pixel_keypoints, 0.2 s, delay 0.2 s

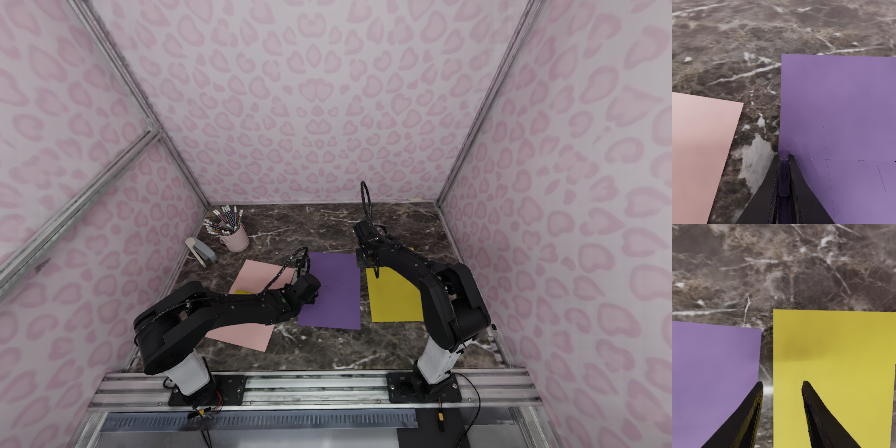R 128 136 845, 8 28 96, 99 -8 -6, 37. L -115 226 831, 7 -7 99, 100 3 -7, 8. Camera 802, 0 -64 -77

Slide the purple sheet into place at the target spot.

R536541474524549478542548479 L460612487469591490464592488
